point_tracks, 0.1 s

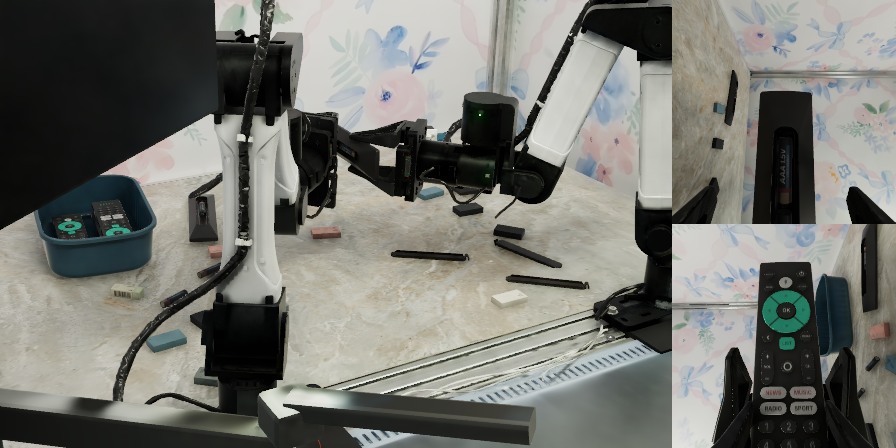R 32 -99 1388, -96 -14 25, -3 92 40, 44. L -9 -108 1409, 37 -37 85, 1 -92 -40, 83. Camera 639, 1 -92 -40
0: (443.6, 163.5, 1.358)
1: (359.8, 131.3, 1.375)
2: (358.2, 174.2, 1.401)
10: (295.7, 175.0, 1.307)
11: (330.4, 112.7, 1.389)
12: (329.6, 181.5, 1.430)

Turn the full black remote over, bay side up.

0: (443.6, 165.3, 1.358)
1: (359.5, 137.9, 1.379)
2: (358.7, 173.3, 1.400)
10: (299.2, 174.5, 1.311)
11: (333.4, 112.3, 1.393)
12: (333.2, 181.4, 1.434)
